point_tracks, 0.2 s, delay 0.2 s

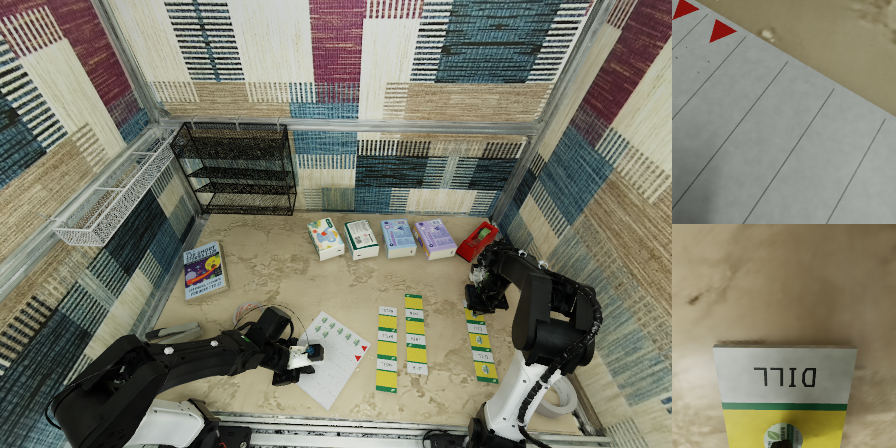R 409 257 876, 0 70 71, 99 9 -9, 0. L -68 377 773, 66 53 53, -3 73 -69, 0. Camera 834, -1 -69 -72
0: (491.1, 289.4, 0.791)
1: (472.6, 311.4, 0.877)
2: (479.7, 312.2, 0.875)
10: (273.5, 356.5, 0.709)
11: (309.2, 374.5, 0.766)
12: (309.9, 366.3, 0.780)

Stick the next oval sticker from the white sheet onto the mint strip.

0: (488.4, 280.9, 0.760)
1: (465.2, 303.9, 0.848)
2: (481.1, 306.1, 0.843)
10: (272.6, 357.9, 0.711)
11: (307.3, 376.4, 0.768)
12: (308.0, 368.2, 0.782)
